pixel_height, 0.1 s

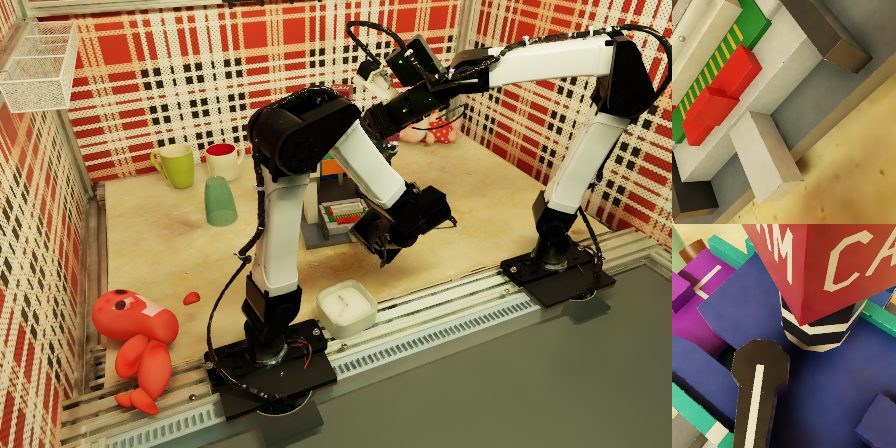R 61 390 891, -63 61 48, 61 1 79, 31. L 61 587 784, -30 62 73, 69 67 -28, 0. Camera 640, 0 58 82, 100 0 0

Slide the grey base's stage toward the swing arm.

R369129252501499502499 L361241048497502508500
